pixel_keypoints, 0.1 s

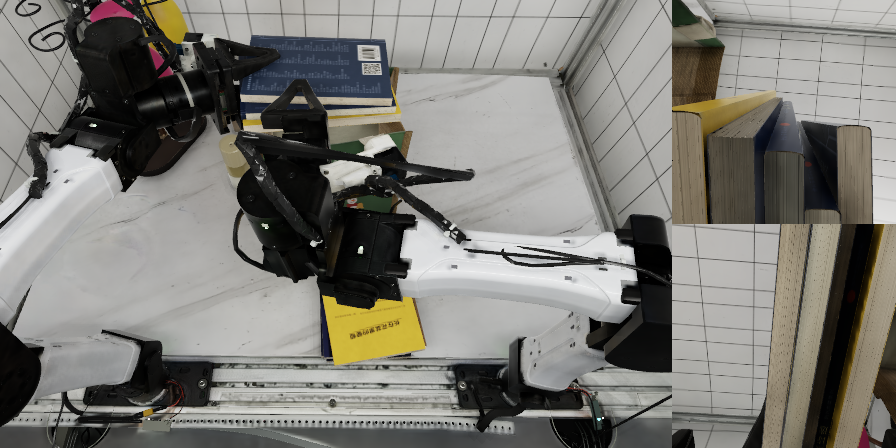R -36 -125 513, 3 -86 50, 7 50 86, 92. L -88 -201 580, 88 -34 32, 7 -58 -81, 54. Camera 752, 0 -49 -87

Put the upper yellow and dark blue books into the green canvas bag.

R478533510457357520485448516 L330273446424212449426262429
